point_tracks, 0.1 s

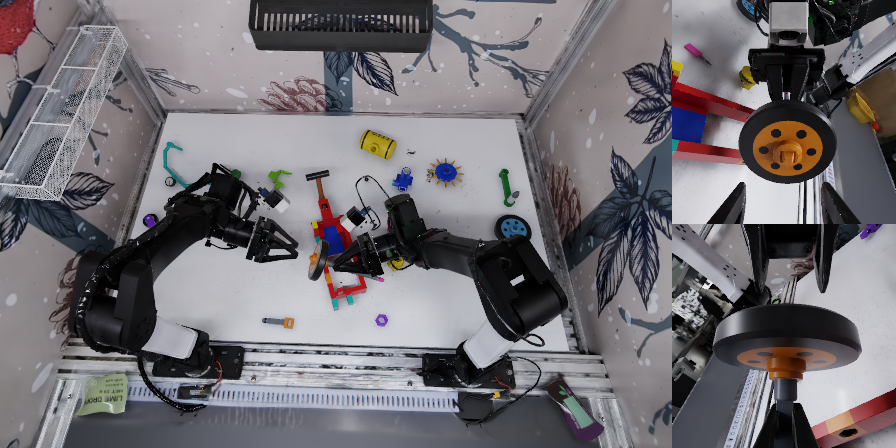R 6 93 838, -94 35 4, -9 -36 93, 10. L -95 54 817, 92 32 21, 9 36 -93, 48. Camera 908, -1 -45 -89
0: (389.4, 246.9, 0.833)
1: (339.2, 268.8, 0.824)
2: (337.9, 262.7, 0.852)
10: (237.9, 231.4, 0.792)
11: (291.8, 255.7, 0.786)
12: (292.4, 242.6, 0.849)

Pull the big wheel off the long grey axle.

0: (389.5, 246.8, 0.831)
1: (339.0, 267.5, 0.828)
2: (338.1, 263.3, 0.847)
10: (241.5, 233.2, 0.793)
11: (295.5, 257.3, 0.788)
12: (295.8, 244.0, 0.849)
